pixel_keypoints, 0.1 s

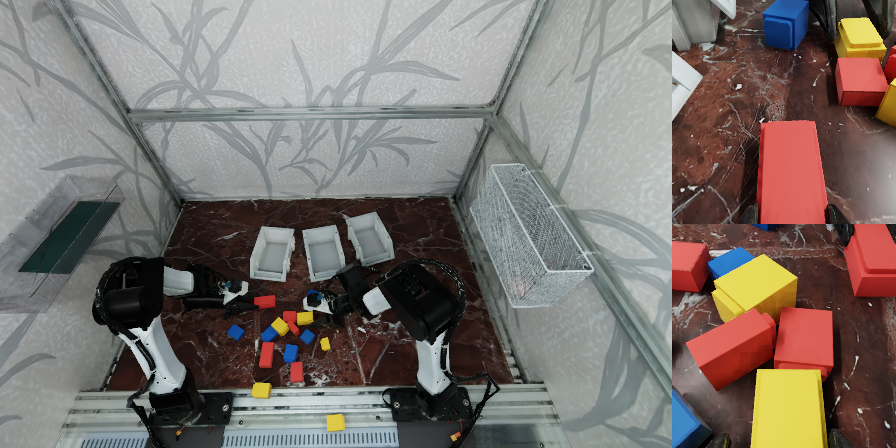R -74 286 888, -85 42 31, -14 -76 63, 46. L -256 246 920, 91 17 38, 11 78 -62, 31. Camera 886, -1 -63 -78

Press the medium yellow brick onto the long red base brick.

R510620500477653503475626497 L379614500420622510420614490
